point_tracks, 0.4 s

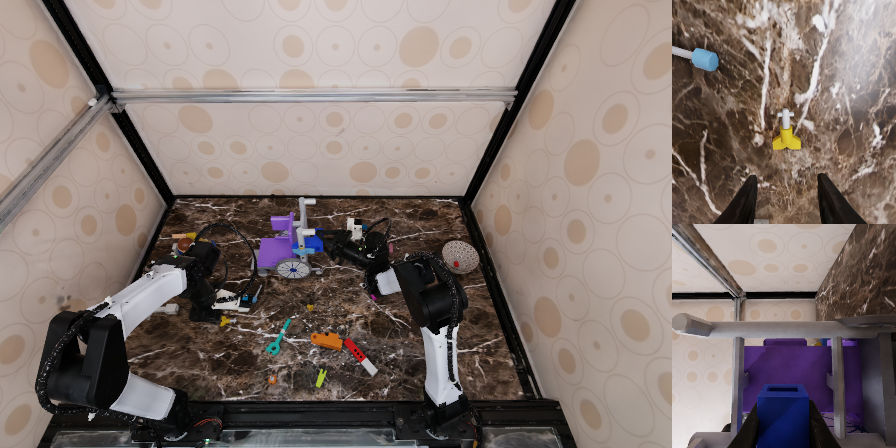R -46 38 924, -87 -39 31, -1 64 77, 30. L -326 246 861, 3 62 78, 3 78 -62, 43. Camera 888, 1 -64 -77
0: (356.6, 253.9, 0.886)
1: (320.2, 231.6, 0.904)
2: (320.7, 241.9, 0.943)
10: (201.2, 294.2, 0.767)
11: (215.0, 324.8, 0.842)
12: (219.8, 302.7, 0.881)

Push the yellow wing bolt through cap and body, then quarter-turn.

0: (356.6, 253.9, 0.886)
1: (320.3, 232.3, 0.907)
2: (320.7, 241.4, 0.941)
10: (201.3, 295.7, 0.769)
11: (214.6, 325.9, 0.844)
12: (218.9, 303.6, 0.883)
